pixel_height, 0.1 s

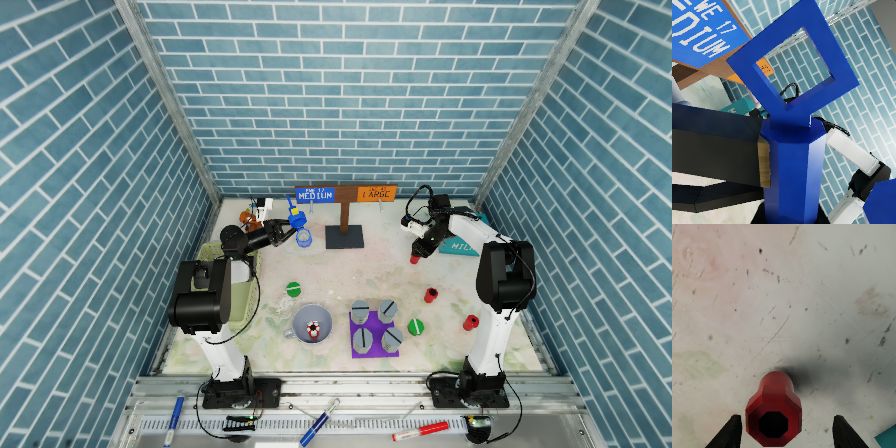R 302 812 567, -20 96 21, 66 -3 75, 54. L -111 632 528, 92 -12 38, 7 -89 -45, 23. Camera 883, 1 77 64, 100 -1 0

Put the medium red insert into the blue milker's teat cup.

R417253054496501499501 L297224251500500500477
